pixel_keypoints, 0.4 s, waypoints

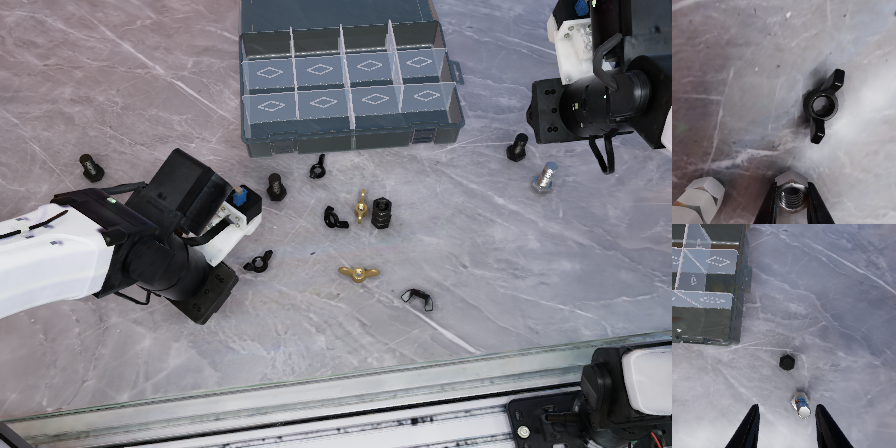R 251 -129 727, -8 -10 99, 99 -12 6, 40. L -148 76 746, 17 27 95, 78 55 -29, 23. Camera 706, 0 -49 -87

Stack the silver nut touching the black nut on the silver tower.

R764322500686340500739331500 L302493384366548406337524403
